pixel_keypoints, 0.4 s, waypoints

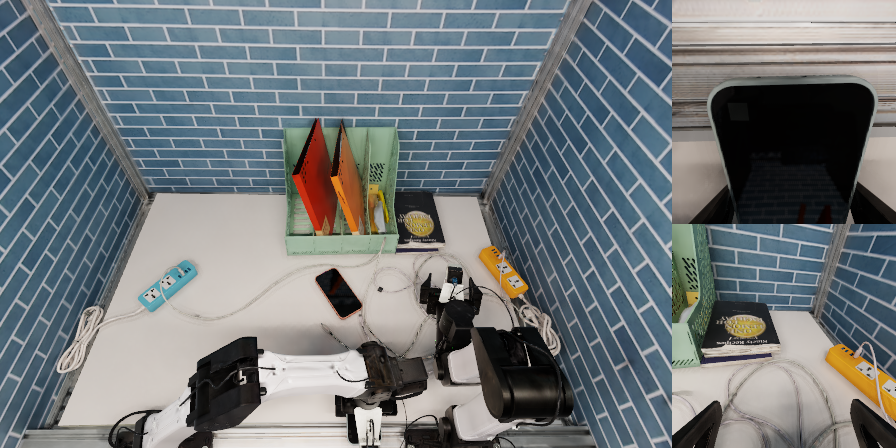R 287 142 909, 24 -63 74, 97 9 -24, 90. L 59 402 801, -3 63 78, -100 0 -4, 74. Camera 905, 1 -63 -77

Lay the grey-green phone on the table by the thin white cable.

L532751514516772513538772510
